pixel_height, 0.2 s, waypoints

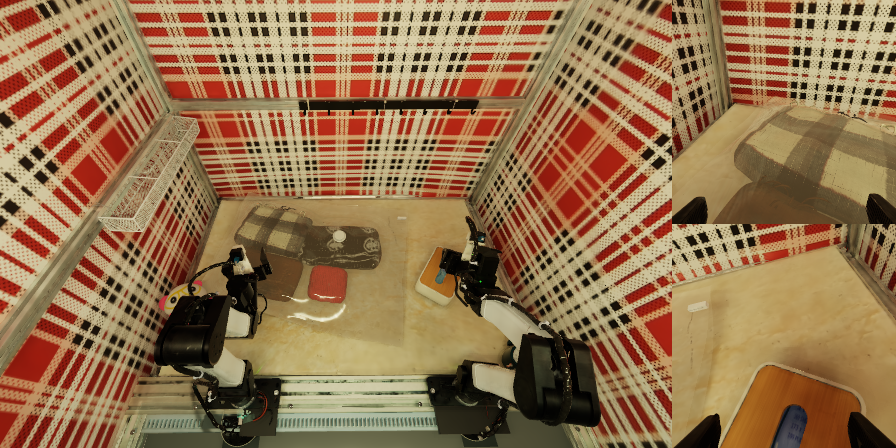R 398 756 491, 10 50 86, 97 14 -19, 74. L -285 746 485, -19 6 98, 98 -6 20, 92. Camera 892, 0 77 63, 100 0 0

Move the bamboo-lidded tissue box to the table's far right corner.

R458262126472501519499
